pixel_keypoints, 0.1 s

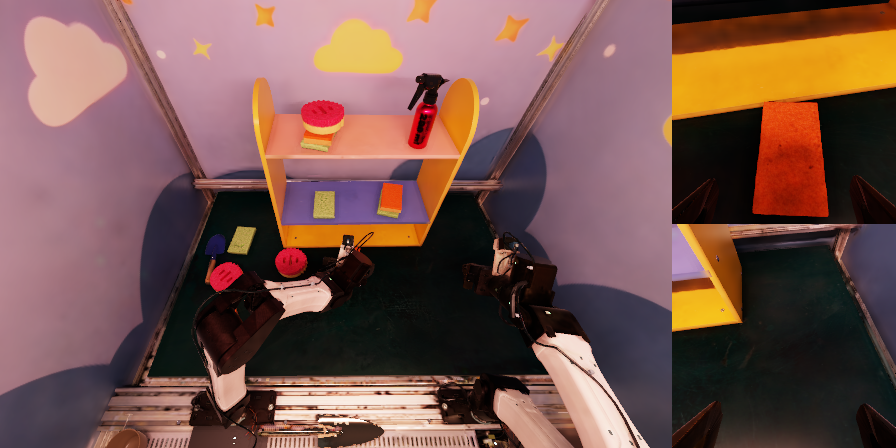R 401 126 704, 11 -21 97, 99 12 -8, 96. L 33 126 839, 10 -22 97, 99 12 -8, 93. Camera 799, 1 -63 -78

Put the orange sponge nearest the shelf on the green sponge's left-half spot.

R670600500623565500671574500 L507587511529567507493559511
